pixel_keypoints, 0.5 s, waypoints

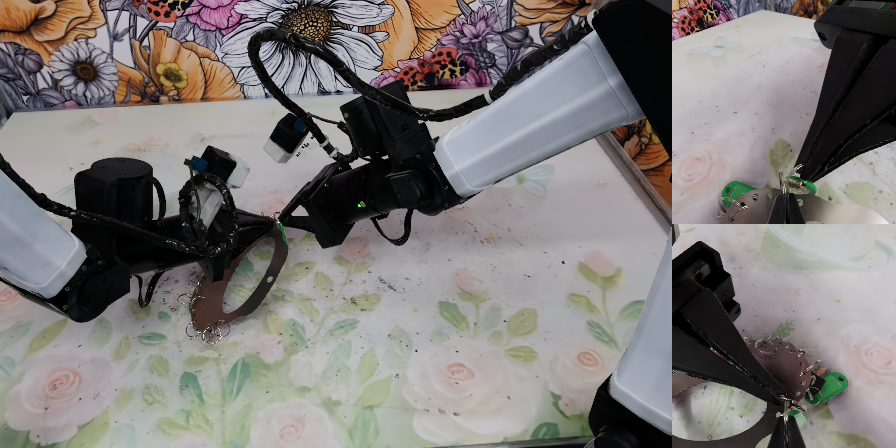R -60 -8 623, -77 24 59, 39 -56 73, 1. L -96 3 631, 80 -16 58, 56 56 -61, 2. Camera 512, -2 -71 -71

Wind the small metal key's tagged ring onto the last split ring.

R528451505451494508457482503 L336527500430507502423496498
